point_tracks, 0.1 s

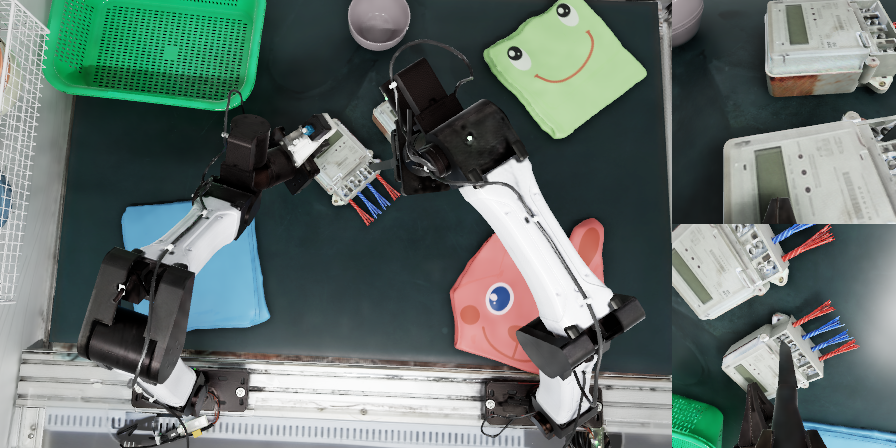R 104 -95 759, -13 -4 99, 11 99 5, 18. L -25 -135 903, 69 -38 62, 54 84 -9, 0. Camera 940, 0 -13 -99
0: (431.5, 152.0, 0.640)
1: (404.4, 147.4, 0.758)
2: (407.0, 172.9, 0.760)
10: (269.6, 168.4, 0.829)
11: (324.9, 152.1, 0.902)
12: (318.8, 142.8, 0.904)

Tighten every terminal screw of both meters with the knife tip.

0: (426.2, 152.1, 0.639)
1: (399.0, 152.6, 0.757)
2: (400.5, 166.1, 0.759)
10: (269.7, 171.1, 0.834)
11: (323.9, 156.3, 0.910)
12: (317.9, 147.2, 0.912)
